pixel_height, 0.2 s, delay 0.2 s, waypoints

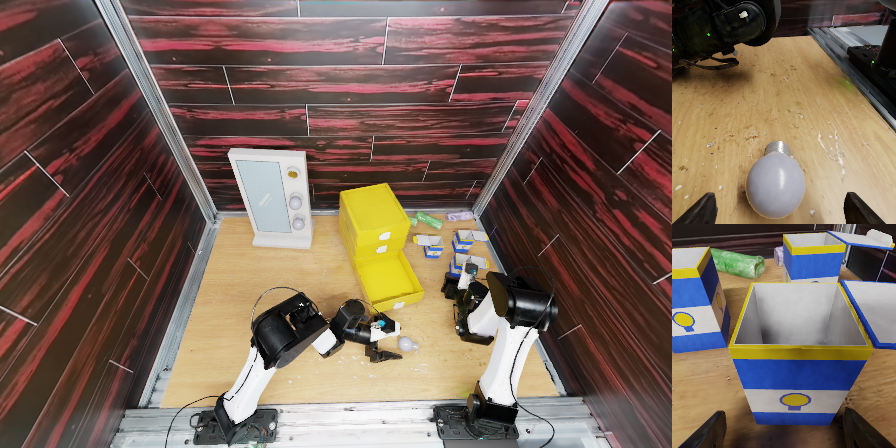R 442 860 505, 17 32 93, 98 1 -19, 68. L 188 842 273, 95 28 -12, -13 1 -99, 76. Camera 882, 1 75 66, 100 -1 0

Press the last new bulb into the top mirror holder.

R463273064513501497501 L403344025499499500499
